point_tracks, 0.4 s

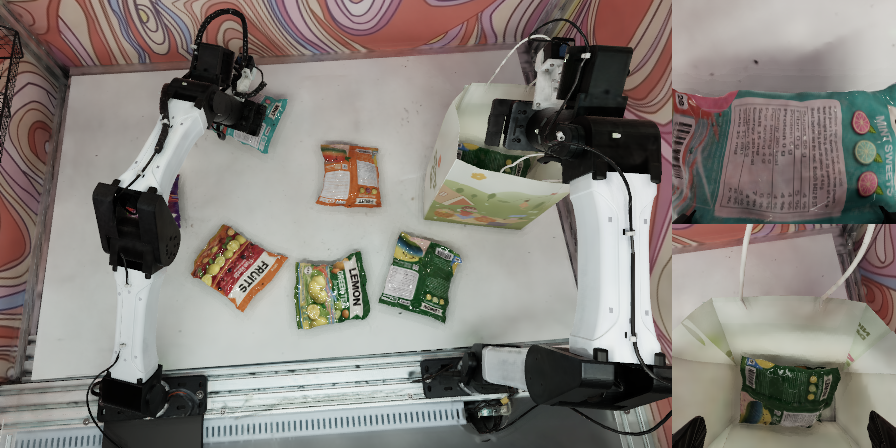R 293 -159 678, 4 -32 95, 100 8 -2, 93. L -203 -240 964, 16 -12 98, 94 33 -11, 81. Camera 890, 0 -31 -95
0: (557.2, 131.4, 0.564)
1: (487.3, 119.4, 0.679)
2: (559.8, 124.9, 0.676)
10: (222.4, 108.0, 0.846)
11: (265.6, 122.7, 0.958)
12: (224.0, 108.9, 0.969)

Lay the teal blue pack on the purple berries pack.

0: (586.6, 137.8, 0.483)
1: (500.2, 113.4, 0.591)
2: (584.5, 113.6, 0.589)
10: (218.0, 98.8, 0.814)
11: (262.7, 115.2, 0.926)
12: (220.5, 101.3, 0.937)
